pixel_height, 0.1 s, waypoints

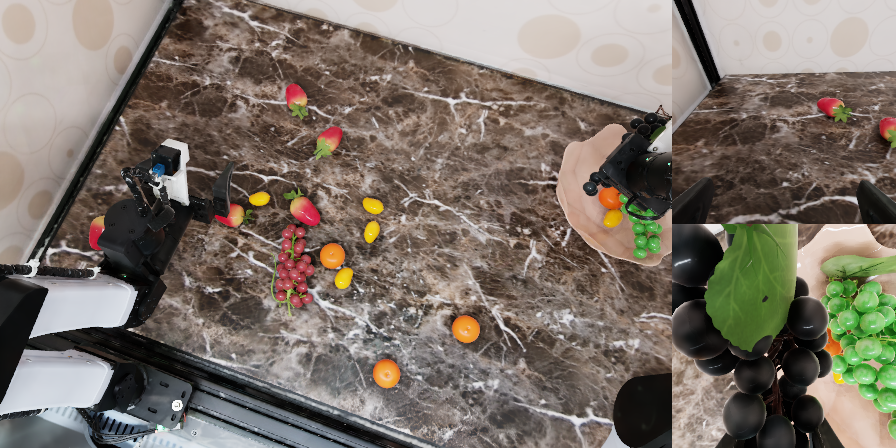R 439 616 262, 17 91 38, 76 12 -64, 37. L -219 641 295, 25 23 94, 96 7 -27, 94. Camera 748, 0 96 28, 100 0 0

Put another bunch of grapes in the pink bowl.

R597184065498501499493 L200162107
